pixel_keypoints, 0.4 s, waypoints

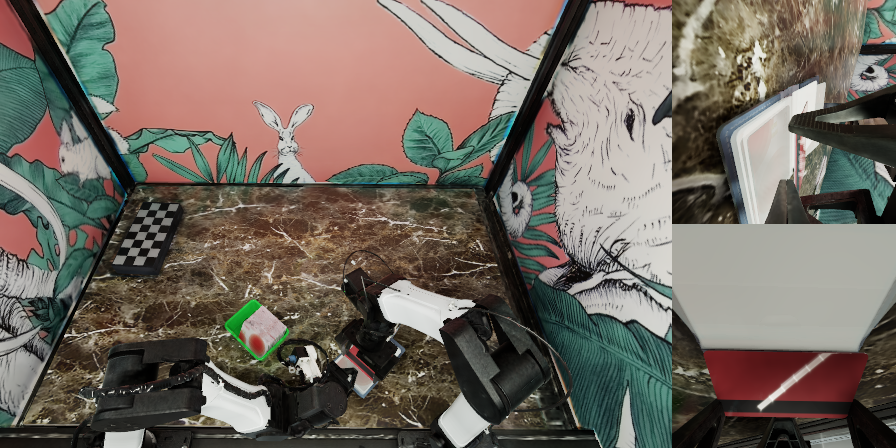R 54 310 838, -20 78 60, 73 52 -43, 85. L 35 327 827, 59 -14 80, 38 -83 -42, 0. Camera 881, 1 -63 -77

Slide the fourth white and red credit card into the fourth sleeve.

R536659503507684504540730508 L481769519516723518512732517
